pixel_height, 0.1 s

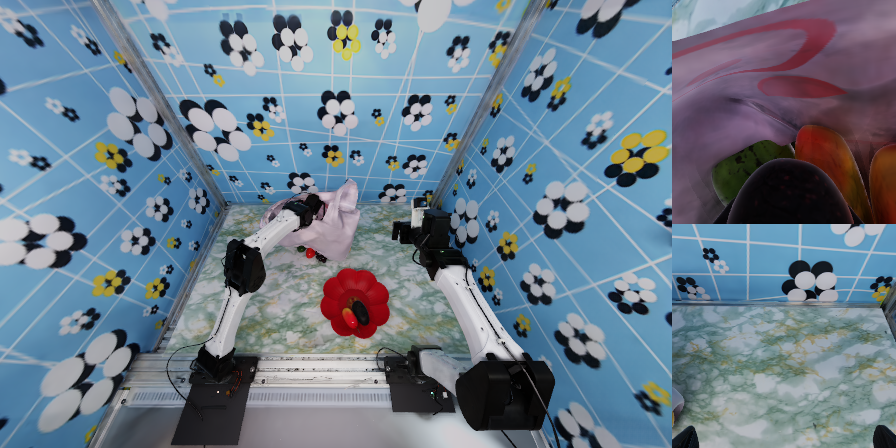R 251 545 444, -1 50 86, 100 0 1, 92. L -155 713 559, -21 87 44, 82 40 -40, 51. Camera 799, 0 77 64, 100 0 0

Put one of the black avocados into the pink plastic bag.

R408225254 L302229086500500500518
